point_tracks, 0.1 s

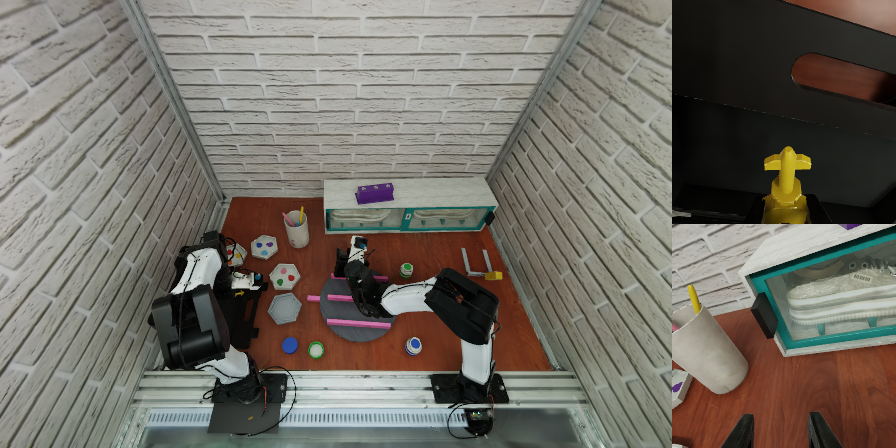R 27 93 905, -27 -57 77, 92 8 38, 31. L -346 225 856, -15 64 75, 22 77 -61, 23. Camera 879, 0 -63 -78
0: (355.6, 277.8, 0.812)
1: (337.1, 251.5, 0.896)
2: (350.8, 252.1, 0.915)
10: (220.4, 276.4, 0.766)
11: (226.6, 301.4, 0.843)
12: (227.0, 288.9, 0.869)

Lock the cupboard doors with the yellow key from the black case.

0: (363.1, 277.8, 0.795)
1: (347.6, 246.2, 0.870)
2: (361.0, 248.8, 0.891)
10: (227.7, 264.8, 0.763)
11: (238.5, 288.5, 0.847)
12: (237.7, 283.1, 0.859)
